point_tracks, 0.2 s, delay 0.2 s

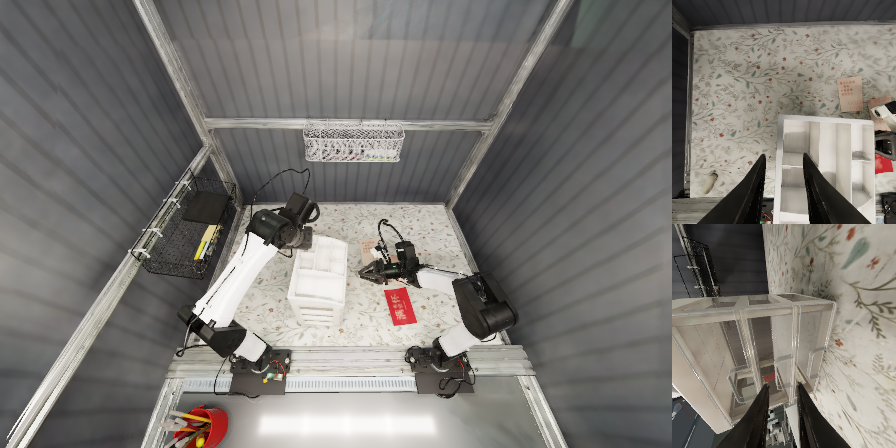R 103 195 847, -95 18 27, 32 61 72, 25. L -120 51 716, 0 16 99, 100 4 -1, 40. Camera 894, 0 -63 -78
0: (394.2, 270.6, 0.814)
1: (361.3, 271.9, 0.830)
2: (364.0, 277.1, 0.863)
10: (291.7, 235.7, 0.597)
11: (308.3, 240.0, 0.716)
12: (290.1, 239.4, 0.716)

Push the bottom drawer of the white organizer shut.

0: (394.1, 270.5, 0.815)
1: (361.2, 271.6, 0.831)
2: (364.0, 276.9, 0.864)
10: (291.8, 236.0, 0.599)
11: (308.4, 240.3, 0.717)
12: (290.1, 239.7, 0.717)
